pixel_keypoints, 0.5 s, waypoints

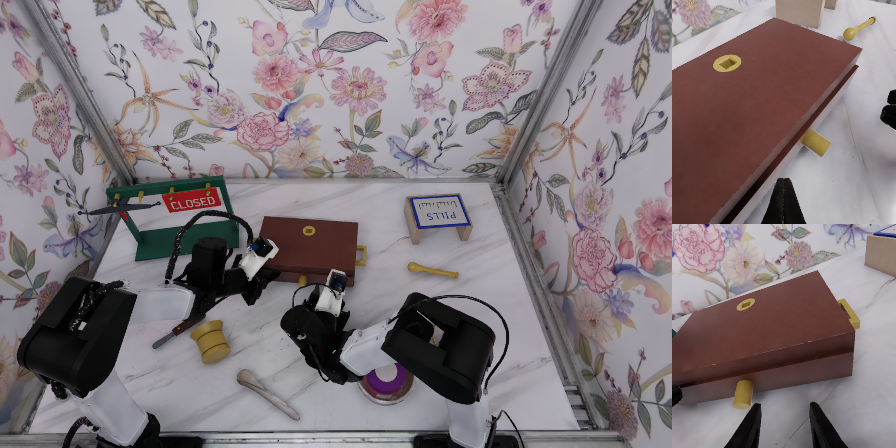R -26 154 906, 2 -52 85, 95 29 15, 34. L -143 118 935, 71 -6 71, 57 63 -53, 0. Camera 865, 0 -64 -77

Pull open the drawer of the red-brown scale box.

R461661528455599526482604517 L394587499442579499438570499
